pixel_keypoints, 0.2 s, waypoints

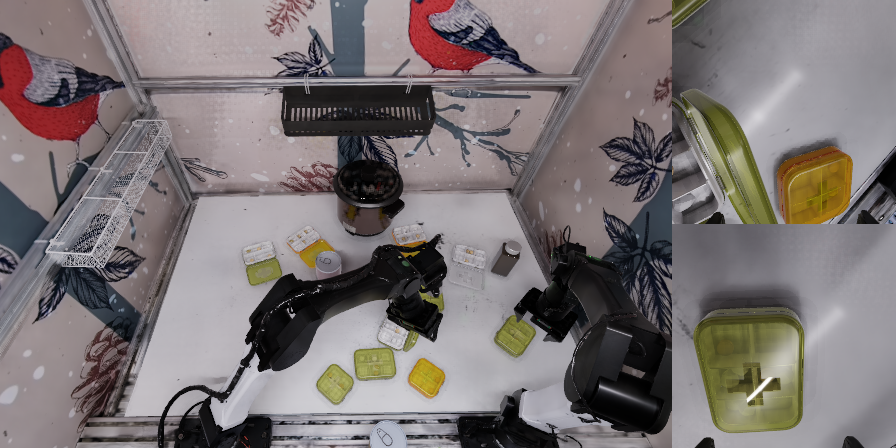R 470 246 821, 3 67 74, 68 53 -51, 59. L 200 253 812, 38 74 55, 69 17 -71, 60. Camera 872, -1 -65 -76

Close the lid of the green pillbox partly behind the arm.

R718616500679636502714673498 L564609532585663548553643534
